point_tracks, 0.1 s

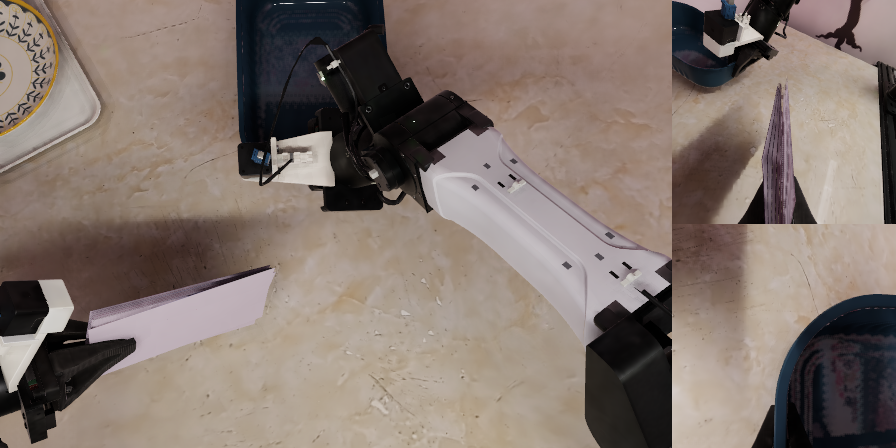R -25 -58 750, -47 7 88, -6 -100 5, 3. L -194 105 605, 84 -24 50, 49 74 -47, 9. Camera 761, 0 -29 -96
0: (369.5, 153.9, 0.645)
1: (313.9, 182.1, 0.749)
2: (312.6, 161.1, 0.751)
10: (-31.2, 390.6, 0.545)
11: (123.4, 355.7, 0.598)
12: (112.4, 329.1, 0.612)

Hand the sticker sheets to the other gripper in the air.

0: (371.5, 162.4, 0.658)
1: (318.3, 196.7, 0.762)
2: (316.9, 179.2, 0.765)
10: (-20.2, 376.9, 0.555)
11: (131.1, 343.8, 0.605)
12: (123.1, 319.3, 0.611)
